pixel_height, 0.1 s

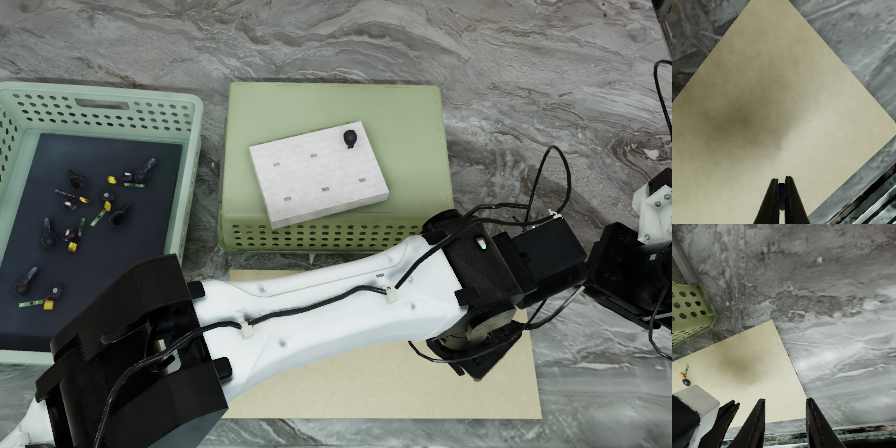R 299 591 221, -16 96 24, 89 24 -40, 30. L 172 660 183, 21 98 6, 68 -10 -73, 5. Camera 712, 5 90 44, 100 -6 0

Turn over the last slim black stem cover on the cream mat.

R606297117486514494499 L439352035494494518497
